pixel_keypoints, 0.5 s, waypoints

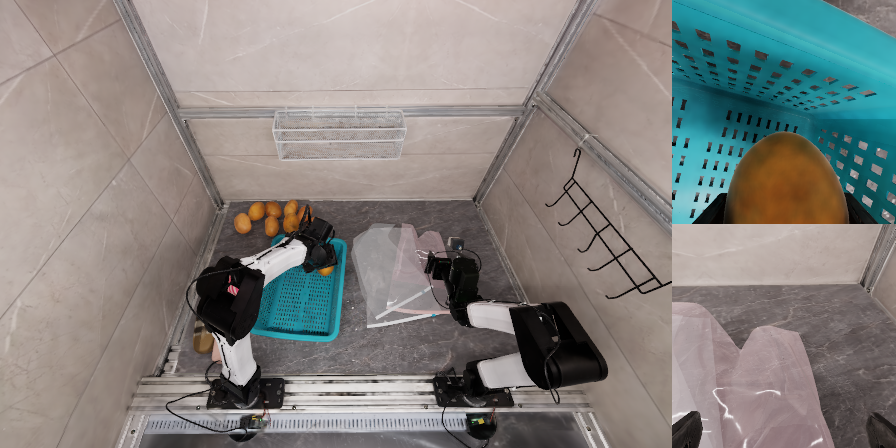R 361 104 902, 13 -51 85, 99 6 -12, 92. L -41 132 932, 19 32 93, 95 -29 -9, 61. Camera 879, -1 -65 -76

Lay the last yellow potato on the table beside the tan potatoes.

R617584500 L465506407487517420466526420
